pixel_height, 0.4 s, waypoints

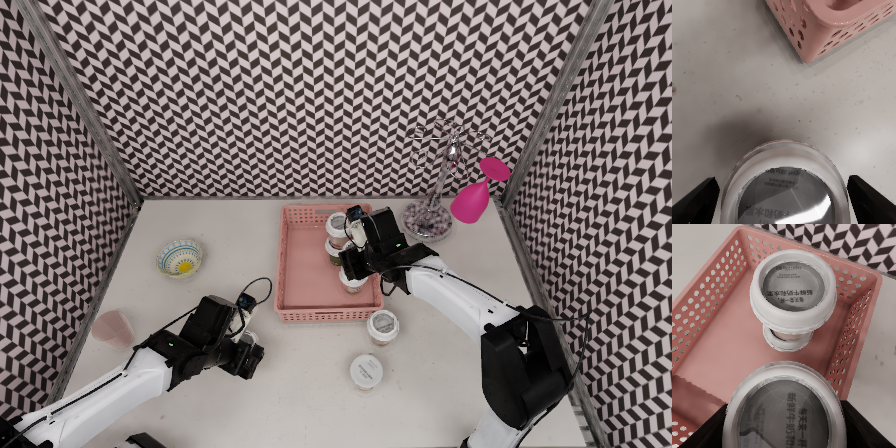R 54 733 525, -32 73 60, 88 0 48, 72. L -200 822 342, 23 87 44, 89 0 -47, 89. Camera 884, 1 76 65, 100 -1 0

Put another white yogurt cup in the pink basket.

R357254152501500500521 L242346063500500500490
